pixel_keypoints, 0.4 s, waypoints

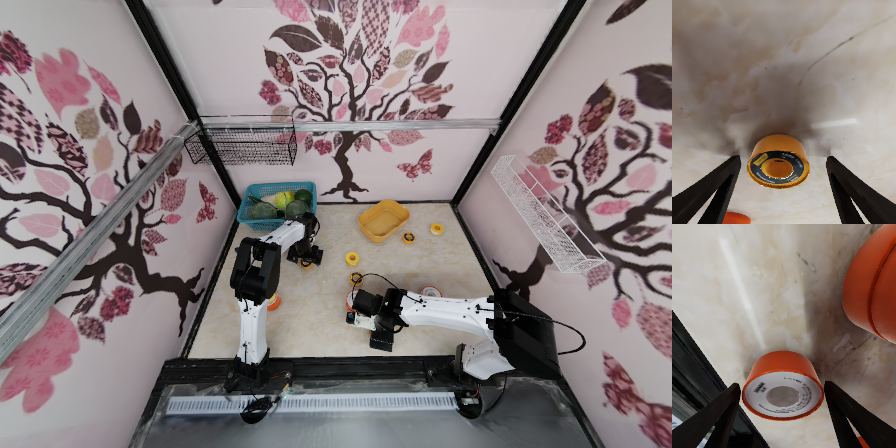R 147 361 704, 1 65 76, 20 -75 63, 87. L -123 164 882, 1 65 76, 99 12 -11, 88. Camera 797, -1 -64 -77

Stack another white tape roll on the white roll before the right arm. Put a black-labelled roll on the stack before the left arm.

R548643508542679518543641495 L467533502479559504463556499
